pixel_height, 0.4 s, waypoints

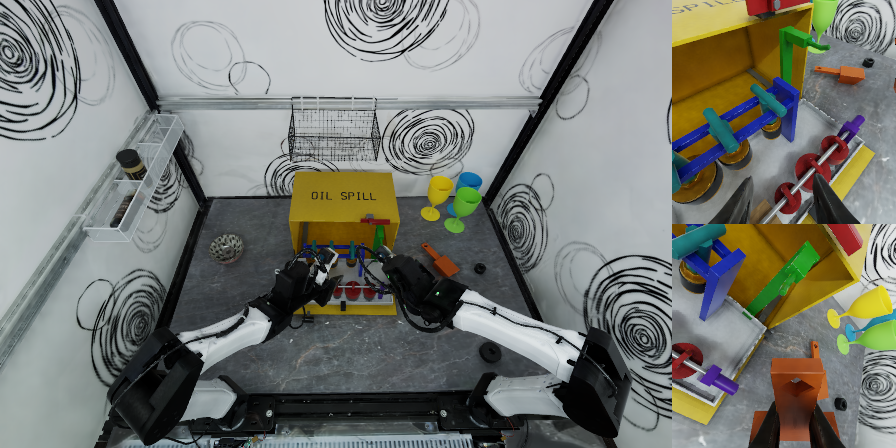R 196 711 429, 8 61 79, 69 -61 40, 22. L 0 737 430, 60 42 68, 75 1 -67, 43. Camera 901, 1 77 64, 100 -1 0

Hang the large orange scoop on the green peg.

R395253229531519547488 L333274164500500500499
